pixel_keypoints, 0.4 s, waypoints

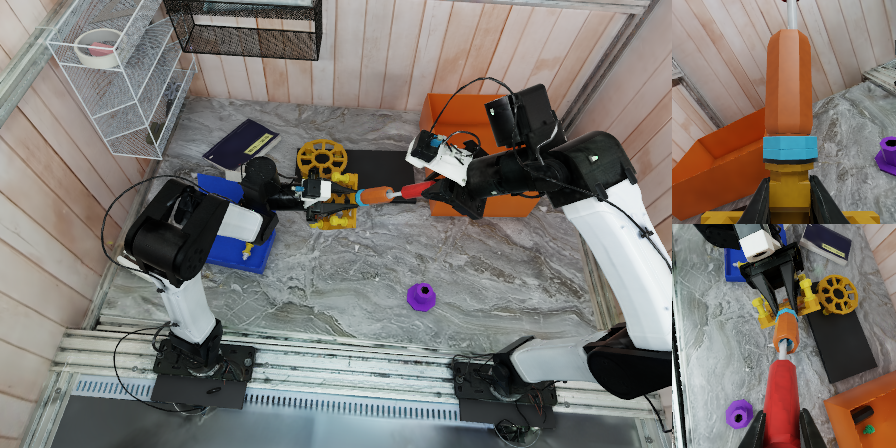R 155 -59 678, -58 8 81, 31 -90 31, 21. L 32 -51 840, 100 3 -4, -4 99 -9, 22. Camera 894, 1 -52 -85

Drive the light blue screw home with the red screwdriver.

R651429525585461521590433518 L457461501516476501516451500
